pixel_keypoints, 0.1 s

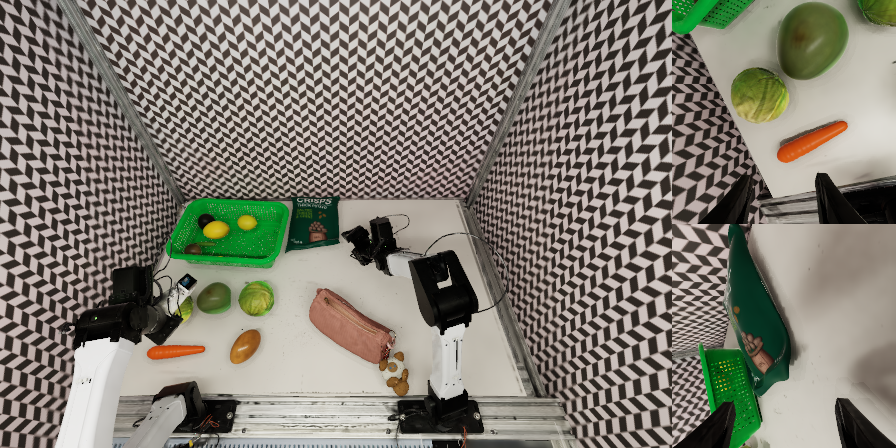R 48 63 1019, -55 -11 83, 47 78 41, 70. L -415 229 734, -21 27 94, 79 61 0, 46. Camera 890, -1 -64 -77

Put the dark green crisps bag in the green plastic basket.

R534538512505517511515544505 L312642500342654500318627500
